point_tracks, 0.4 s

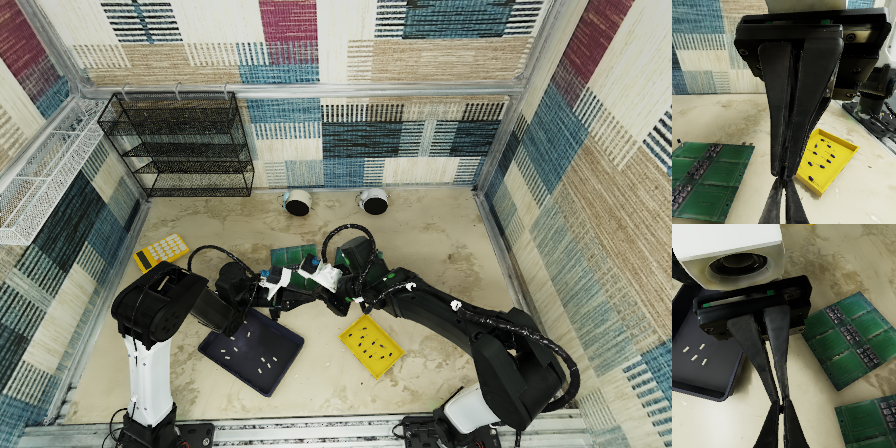R -45 164 833, -71 24 66, 32 -73 61, 4. L -63 177 853, 100 4 -4, -5 76 -64, 3. Camera 884, -1 -63 -77
0: (355.2, 287.6, 0.753)
1: (315.2, 298.0, 0.825)
2: (318.7, 289.5, 0.840)
10: (260.6, 295.2, 0.857)
11: (309.5, 301.9, 0.846)
12: (310.4, 293.4, 0.861)

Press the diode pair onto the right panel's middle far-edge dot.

0: (355.5, 287.3, 0.753)
1: (315.6, 297.3, 0.826)
2: (318.6, 290.1, 0.838)
10: (260.6, 295.2, 0.857)
11: (308.9, 307.2, 0.837)
12: (311.0, 288.4, 0.869)
